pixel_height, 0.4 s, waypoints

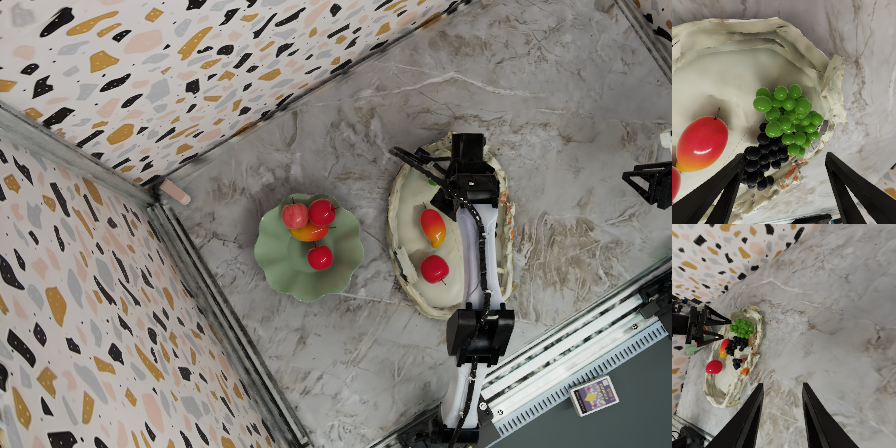R 594 1258 262, -64 64 42, 77 50 40, 38. L 264 1340 253, 13 97 21, 56 -25 79, 81. Camera 1430, 0 99 13, 100 0 0

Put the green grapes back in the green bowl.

R635174172500500500501 L455177096503463508495
